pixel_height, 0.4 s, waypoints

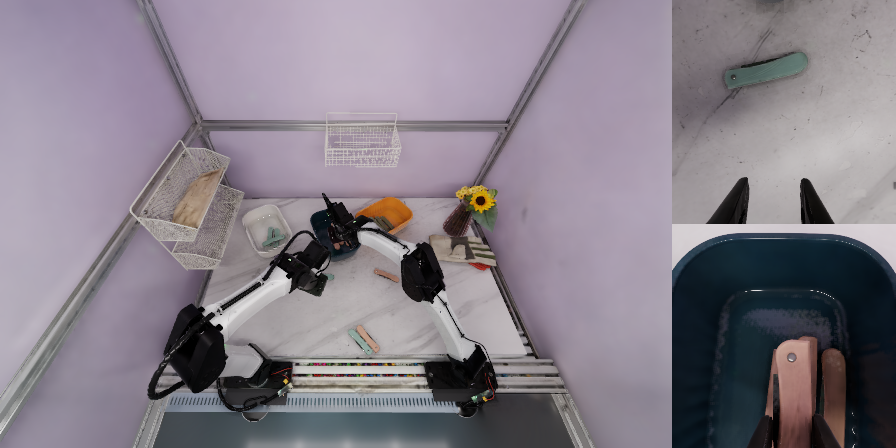R 4 816 613, -20 80 57, 93 -2 36, 22. L -76 769 366, 11 94 32, 92 3 -39, 33. Camera 885, 0 78 63, 100 0 0

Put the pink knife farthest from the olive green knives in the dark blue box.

R336235046501499501520 L333306097489431498499
